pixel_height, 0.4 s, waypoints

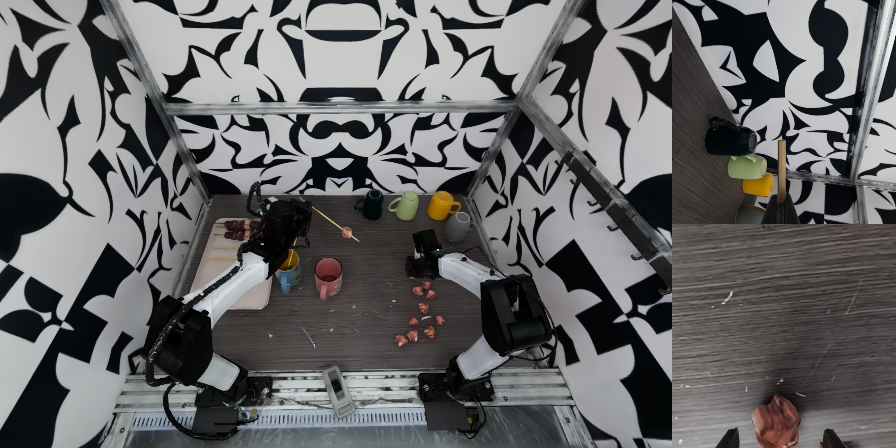R 285 865 486, 3 91 40, 100 -1 -4, 48. L -76 631 573, 31 25 92, 18 -96 21, 3. Camera 909, 1 78 62, 100 -1 0

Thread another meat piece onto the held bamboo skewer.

R414274020501501501491 L308204279500500500497
